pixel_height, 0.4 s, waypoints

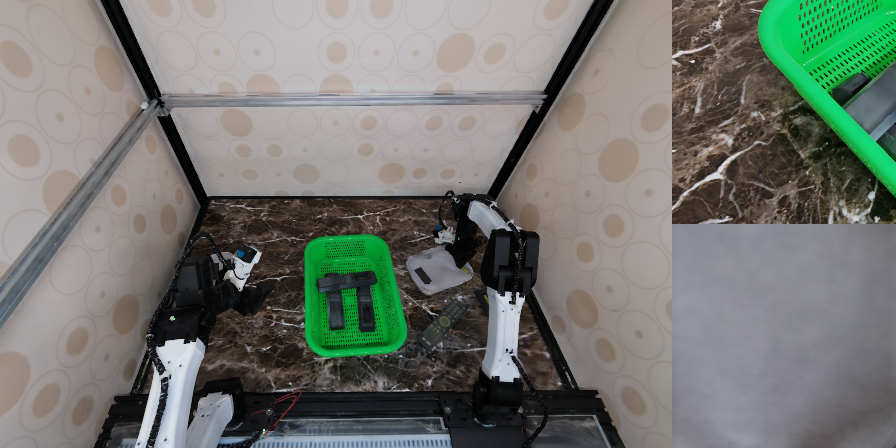R 419 850 551, 13 97 -20, 82 1 58, 9. L -185 658 374, 45 57 68, 83 0 -55, 72. Camera 881, 1 76 65, 100 -1 0

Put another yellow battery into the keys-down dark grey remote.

R472265073514514505491 L258281223500500500501
